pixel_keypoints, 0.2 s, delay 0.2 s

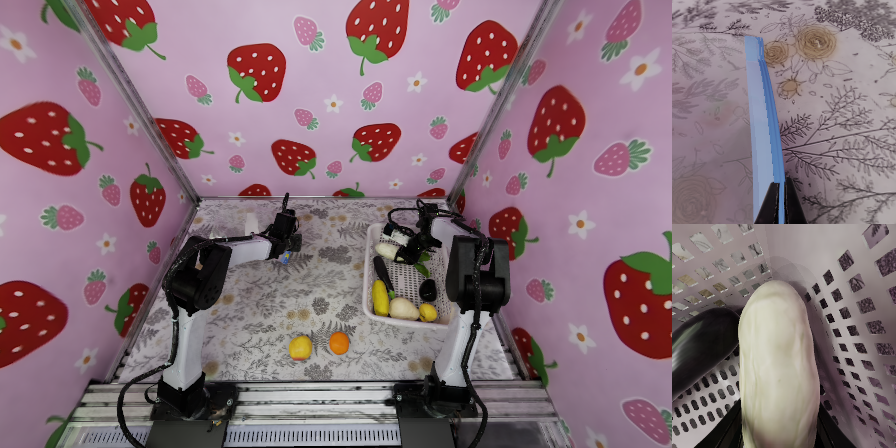R 228 114 888, -35 45 82, 52 -63 57, 47. L -169 61 962, 8 -3 100, 99 11 -7, 3. Camera 796, 0 -64 -77

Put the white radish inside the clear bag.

R592507415565537431572520425 L448529500459524500456524500
